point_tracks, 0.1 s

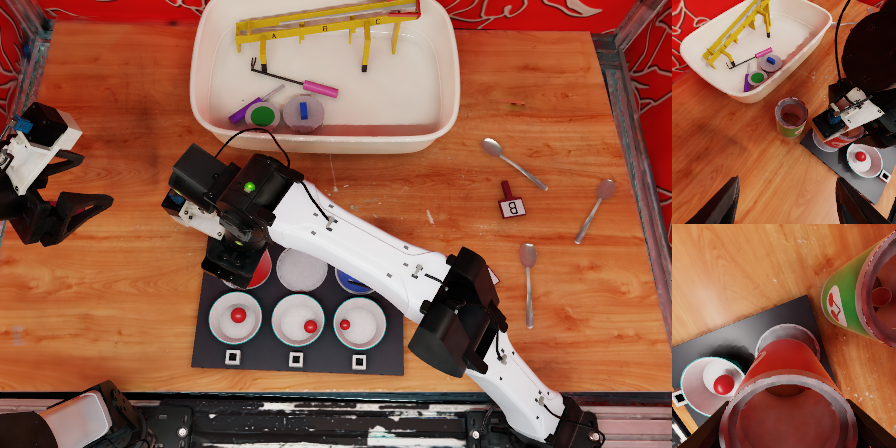R -141 38 797, -24 30 92, 38 -85 37, 76. L -301 -51 650, 57 -20 80, 63 73 -26, 64. Camera 860, 3 -37 -93
0: (248.3, 225.8, 0.686)
1: (226.2, 278.1, 0.779)
2: (255.0, 222.2, 0.815)
10: (-22.2, 198.7, 0.555)
11: (105.0, 207.4, 0.639)
12: (69.7, 157.9, 0.661)

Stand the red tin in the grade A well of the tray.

0: (247.2, 227.0, 0.694)
1: (229.6, 264.9, 0.795)
2: (246.2, 232.9, 0.815)
10: (-22.1, 198.9, 0.554)
11: (105.2, 207.6, 0.639)
12: (69.7, 158.0, 0.661)
